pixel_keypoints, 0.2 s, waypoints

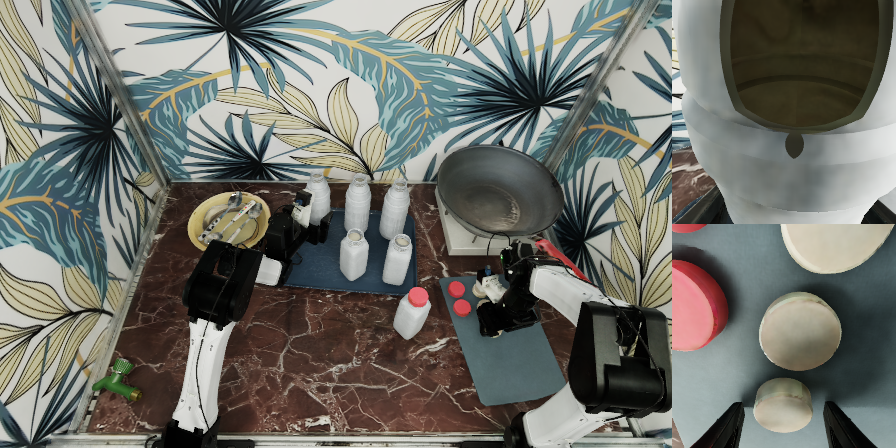R 373 243 904, -1 63 78, 96 -20 18, 58. L -53 -37 1051, 46 -60 65, 89 37 -28, 79. Camera 884, 1 -61 -79

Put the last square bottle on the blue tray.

R683609473646653475678640477 L452532469493497470457477471
